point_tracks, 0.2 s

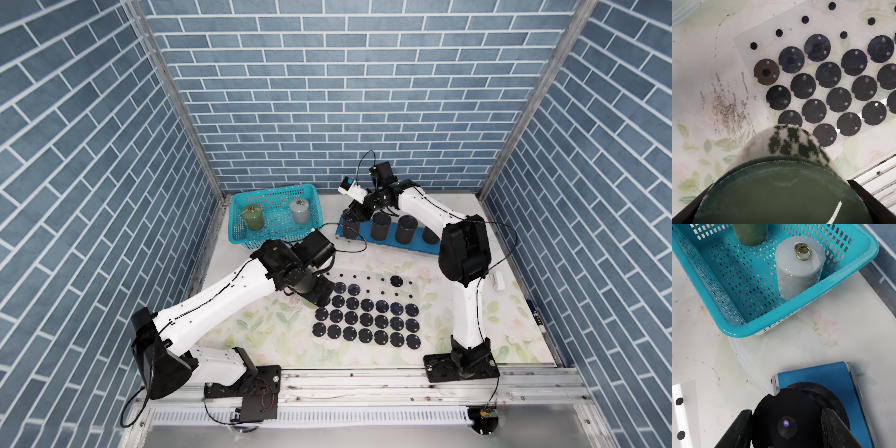R 49 -45 955, -65 23 73, 40 -71 58, 43. L -62 172 739, 16 39 91, 85 41 -33, 78. Camera 883, -1 -63 -78
0: (376.0, 201.2, 0.868)
1: (346.6, 217.5, 0.937)
2: (353.4, 205.1, 0.974)
10: (300.5, 278.2, 0.630)
11: (328.1, 296.7, 0.723)
12: (298.3, 279.1, 0.755)

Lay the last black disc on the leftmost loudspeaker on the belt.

0: (378.9, 200.1, 0.879)
1: (349.7, 216.3, 0.946)
2: (355.1, 205.2, 0.980)
10: (300.6, 278.3, 0.630)
11: (326.3, 295.7, 0.725)
12: (300.0, 280.1, 0.753)
